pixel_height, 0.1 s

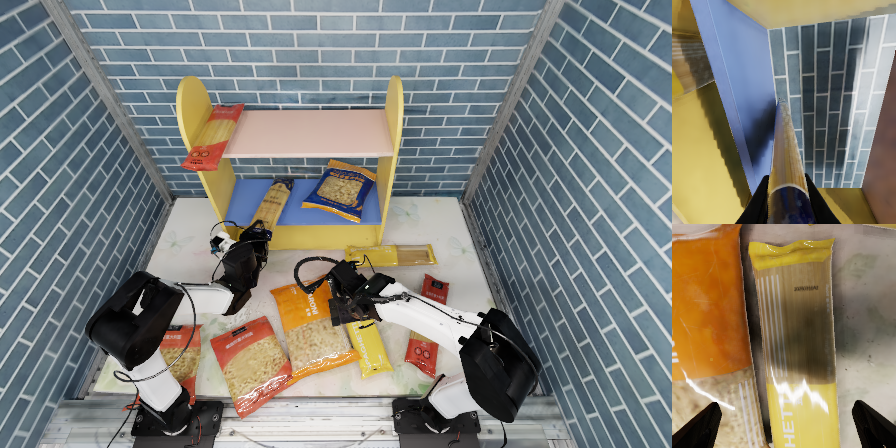R 52 791 360, -6 94 33, 98 -1 21, 92. L -219 695 572, 1 7 100, 7 -99 7, 23. Camera 881, 0 77 64, 100 0 0

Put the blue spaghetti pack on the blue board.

R354311084499500500501 L260221181505498492477
